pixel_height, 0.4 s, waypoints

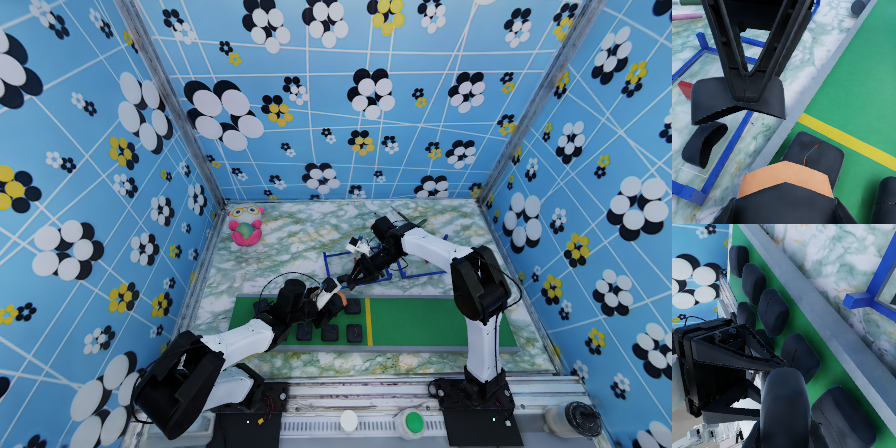R 45 771 402, -77 53 -36, 46 84 28, 24. L -8 799 347, 76 48 43, 51 -4 -86, 52. Camera 893, -1 77 63, 100 1 0

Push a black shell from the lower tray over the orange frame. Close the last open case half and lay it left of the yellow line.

R350279143499501508487 L333295109506490494486
